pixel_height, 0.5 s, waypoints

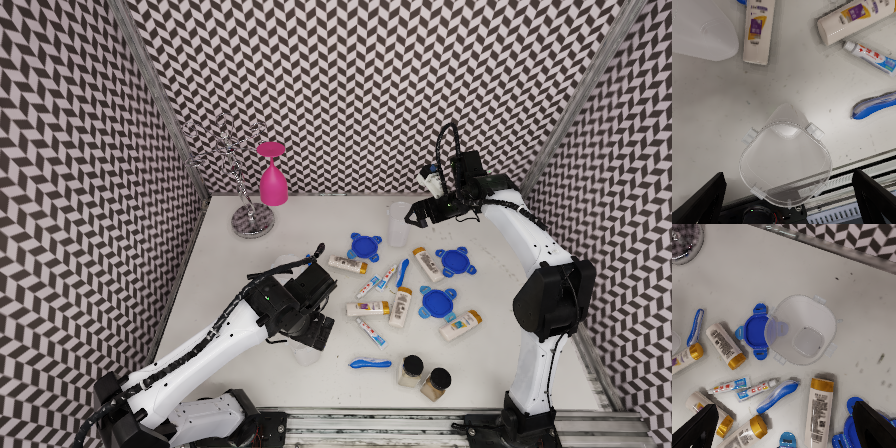R 223 688 590, -46 80 38, 83 24 51, 93. L -85 716 288, 6 96 26, 93 4 -37, 93. Camera 887, -1 78 63, 100 2 0

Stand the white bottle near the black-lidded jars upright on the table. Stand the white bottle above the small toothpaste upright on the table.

R450246184456581505486 L346304158486572527486
